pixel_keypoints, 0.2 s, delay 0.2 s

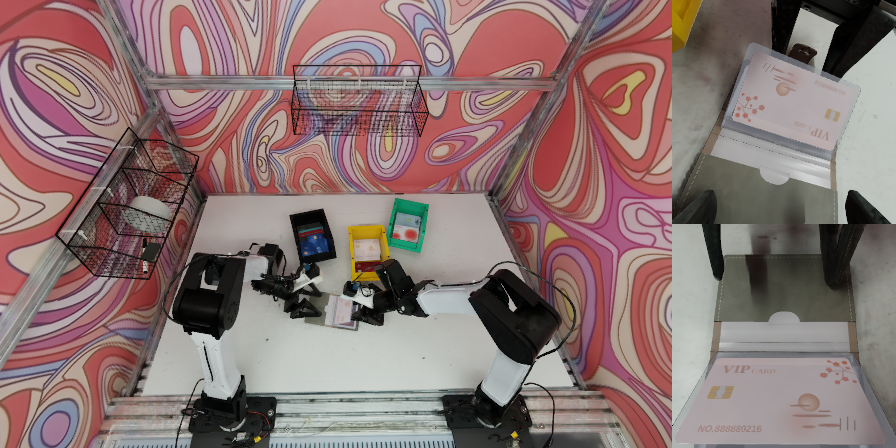R 50 250 903, -72 37 59, 14 -75 65, 43. L -55 230 903, 83 45 32, 5 52 -85, 70. Camera 878, 0 -64 -77

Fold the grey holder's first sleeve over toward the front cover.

R547610489511641484514607491 L437587484476619487472603480
